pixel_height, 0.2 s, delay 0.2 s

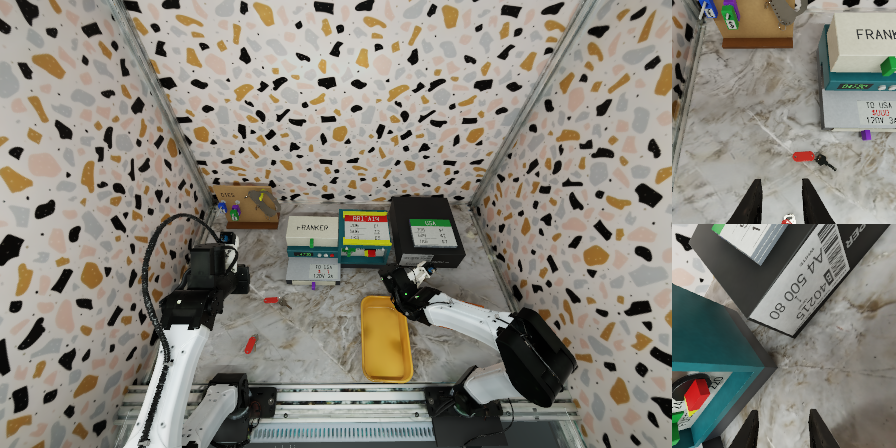R 219 809 439, 14 63 76, 60 56 -58, 35. L -247 656 367, -1 72 70, 100 0 1, 28. Camera 905, 1 78 63, 100 -2 0

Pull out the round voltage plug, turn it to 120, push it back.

R385266109536514538501 L238271248500500500499
